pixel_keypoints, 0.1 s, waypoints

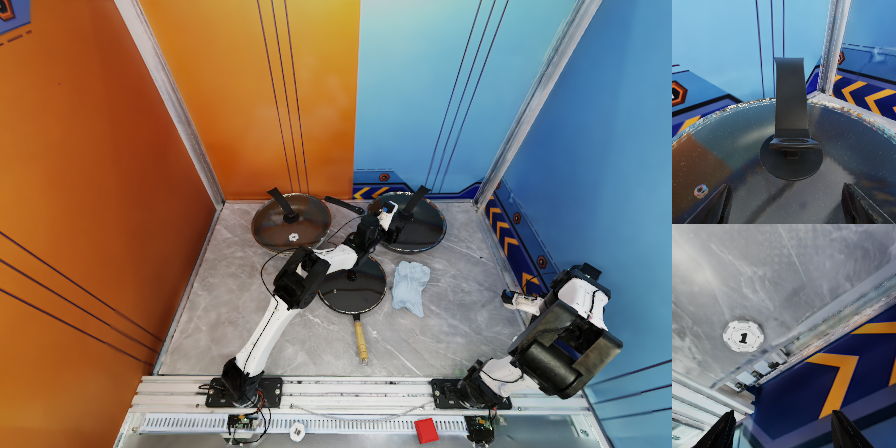R 582 287 784, 22 64 74, 58 -69 42, 58. L 213 -16 1002, 69 -46 56, 72 51 -47, 70. Camera 885, -1 -66 -75

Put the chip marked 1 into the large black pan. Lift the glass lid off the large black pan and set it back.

R716631499694677490700647495 L539518500571505496548484502
